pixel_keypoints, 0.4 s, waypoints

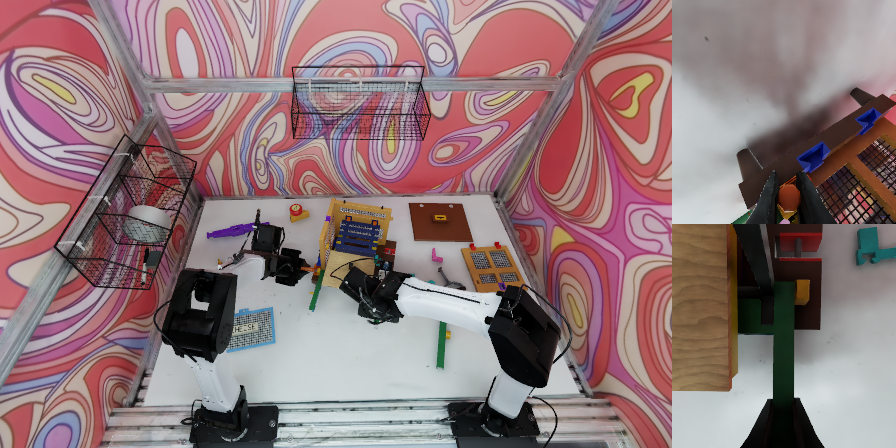R 115 228 880, 8 28 96, 98 17 -13, 14. L -91 136 980, 53 20 82, 18 -98 12, 12. Camera 905, -1 -63 -77

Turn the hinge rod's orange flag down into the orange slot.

R543623499538624498545626500 L447563493477564486476575487
